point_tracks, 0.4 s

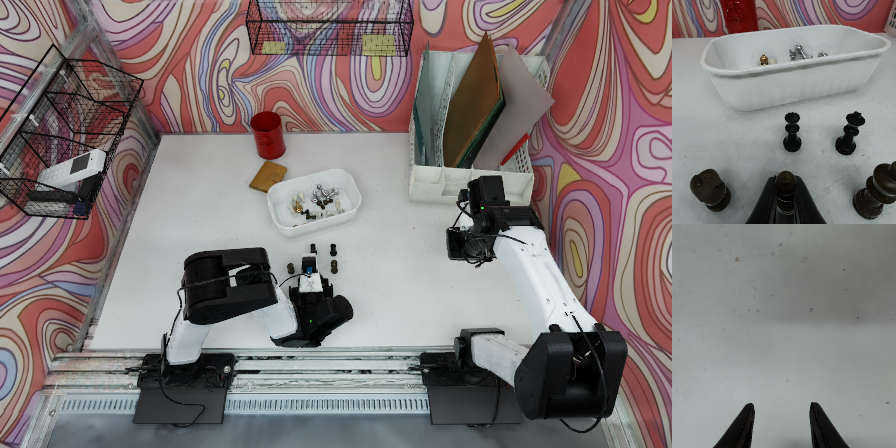R 278 58 851, 1 25 97, 100 -1 -1, 37. L -61 113 948, -6 -66 75, 100 -5 3, 13. Camera 879, -1 -56 -83
0: (479.7, 238.9, 0.734)
1: (447.8, 250.2, 0.851)
2: (473.3, 250.0, 0.850)
10: (311.8, 309.3, 0.858)
11: (318.0, 269.0, 0.949)
12: (304.6, 269.8, 0.947)

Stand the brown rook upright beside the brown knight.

0: (479.7, 239.1, 0.734)
1: (447.7, 250.2, 0.851)
2: (473.5, 250.1, 0.850)
10: (311.7, 309.5, 0.859)
11: (321.8, 269.1, 0.950)
12: (300.7, 270.2, 0.948)
